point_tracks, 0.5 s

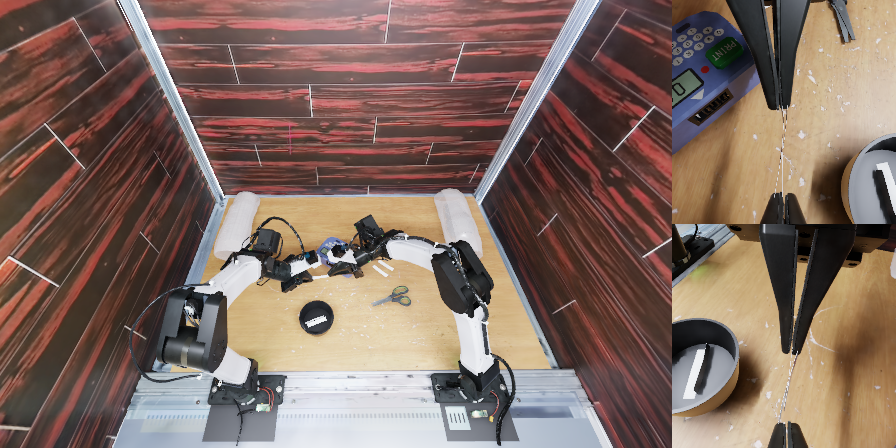R -12 157 873, -84 51 18, -33 -75 58, 0. L -86 174 862, 69 34 64, 21 76 -62, 0. Camera 876, -1 -63 -77
0: (364.4, 254.7, 0.852)
1: (333.3, 275.7, 0.868)
2: (331.3, 270.3, 0.879)
10: (277.5, 270.2, 0.785)
11: (309.4, 281.7, 0.856)
12: (308.4, 276.1, 0.868)

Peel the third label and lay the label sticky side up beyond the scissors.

0: (376.3, 249.4, 0.865)
1: (345.5, 269.4, 0.887)
2: (343.8, 264.4, 0.900)
10: (271.2, 273.9, 0.779)
11: (299.4, 287.4, 0.858)
12: (298.3, 281.9, 0.871)
